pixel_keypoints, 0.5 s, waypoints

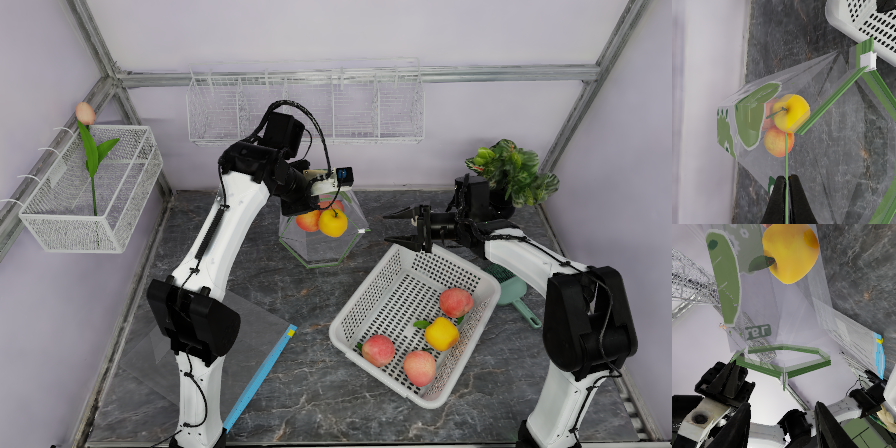R 118 8 850, -96 3 28, 9 97 21, 48. L -47 -54 824, 37 18 91, 11 97 -23, 1. Camera 872, 0 -64 -77

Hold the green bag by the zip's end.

R593505516536491518538524513 L451439500478467501477457499
